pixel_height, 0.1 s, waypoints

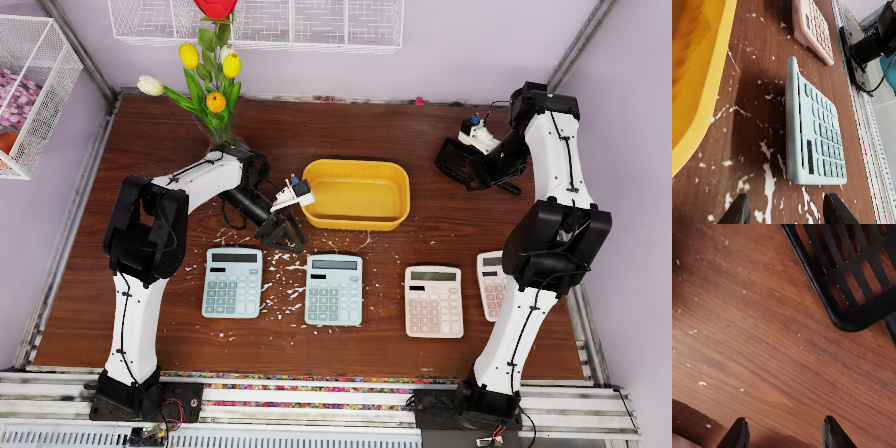R 326 732 459, -17 98 5, 88 13 46, 45. L -62 783 333, 75 46 -48, -4 -69 -72, 45. Camera 840, 2 90 44, 100 -2 0

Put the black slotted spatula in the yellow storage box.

R490176097517470498501 L298246057496501502501
